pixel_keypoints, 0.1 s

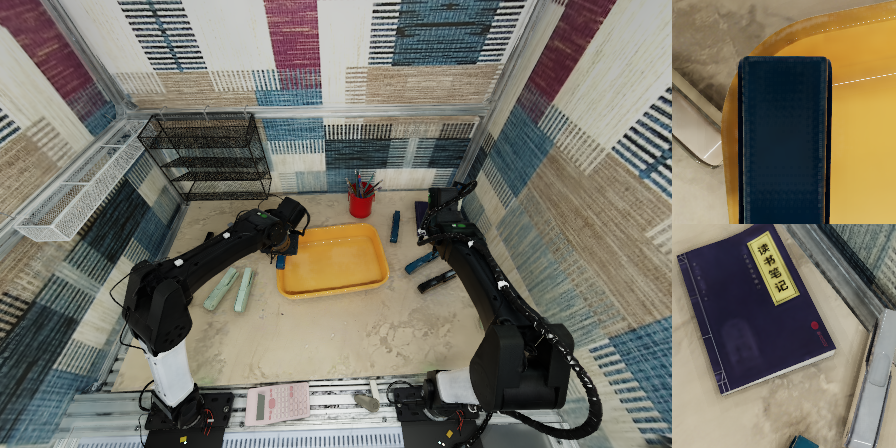R 311 -6 739, 42 -13 90, 86 37 -35, 52. L -166 71 803, -10 23 97, 99 7 9, 25. Camera 794, -1 -63 -78

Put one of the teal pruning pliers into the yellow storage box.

R614489495606491495628506489 L454523498456530498450531498
